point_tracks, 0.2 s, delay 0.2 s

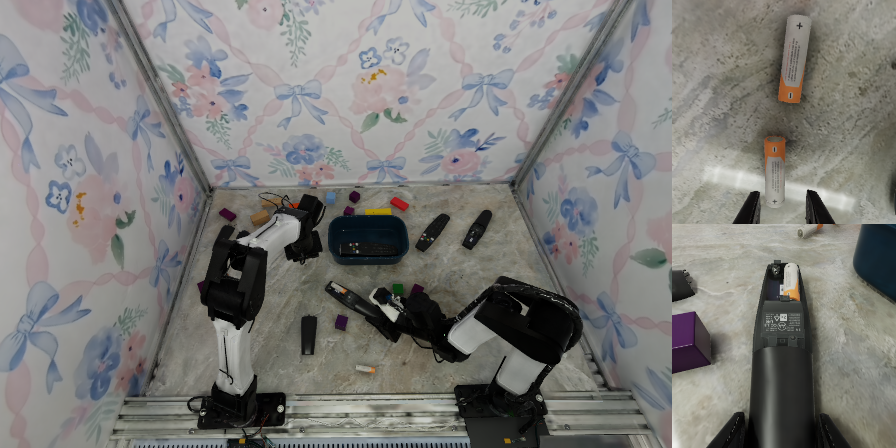R 107 247 896, -71 -6 70, 55 -67 50, 39. L -94 93 989, -1 40 92, 97 -23 11, 29. Camera 882, -2 -61 -80
0: (411.9, 324.4, 0.812)
1: (369.0, 321.1, 0.881)
2: (379.3, 303.9, 0.911)
10: (302.3, 240.6, 0.879)
11: (313.3, 252.4, 0.992)
12: (297.9, 256.2, 0.987)

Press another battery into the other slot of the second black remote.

0: (411.9, 324.4, 0.812)
1: (372.5, 315.3, 0.891)
2: (376.0, 309.5, 0.901)
10: (302.5, 244.5, 0.894)
11: (312.6, 257.2, 1.006)
12: (297.1, 260.7, 0.999)
